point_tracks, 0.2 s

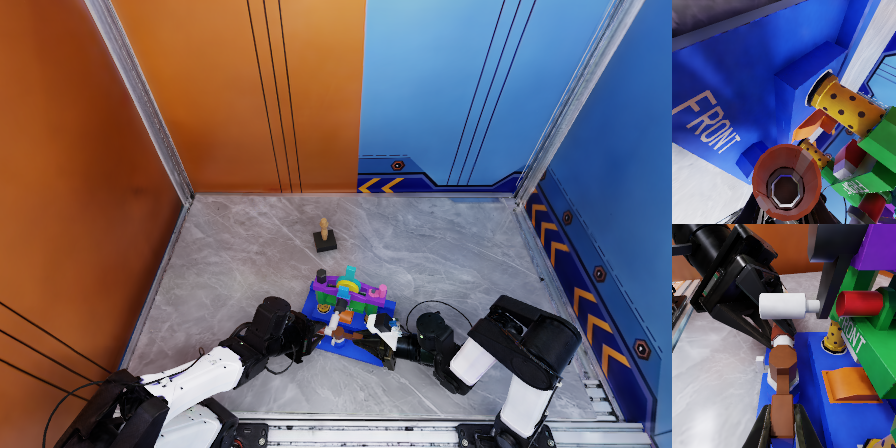R 57 274 830, -93 -4 38, 28 -73 62, 14. L -39 258 845, 66 5 75, 18 -98 -9, 26. Camera 872, -1 -66 -75
0: (410.4, 347.2, 0.785)
1: (358.1, 345.3, 0.820)
2: (361.5, 332.1, 0.841)
10: (281.5, 339.7, 0.755)
11: (321.7, 321.0, 0.843)
12: (318.4, 339.0, 0.847)

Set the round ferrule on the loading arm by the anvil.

0: (410.4, 347.1, 0.785)
1: (358.8, 342.5, 0.824)
2: (360.8, 334.7, 0.836)
10: (282.7, 339.9, 0.754)
11: (322.7, 322.3, 0.842)
12: (319.9, 338.0, 0.845)
